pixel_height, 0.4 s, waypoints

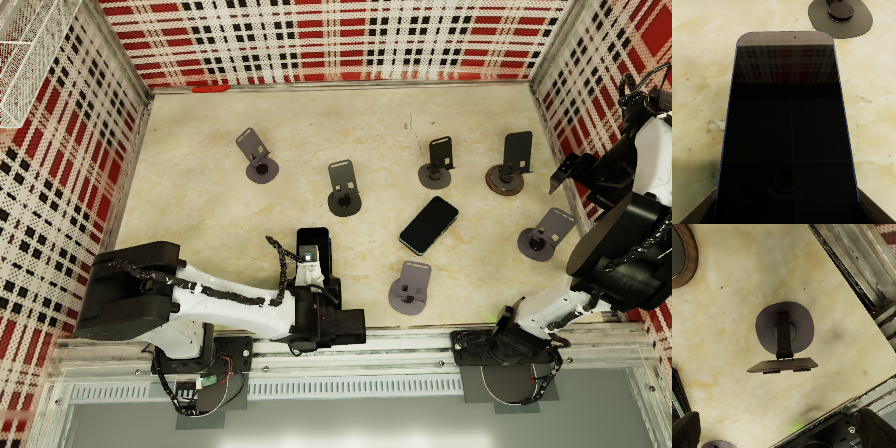R 463 659 394, -1 100 3, 74 3 -67, 93. L -61 771 277, -1 66 76, 100 0 1, 71. Camera 829, -1 88 47, 100 2 0

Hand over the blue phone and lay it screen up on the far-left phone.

R575207156496499500501 L313280058500500500459
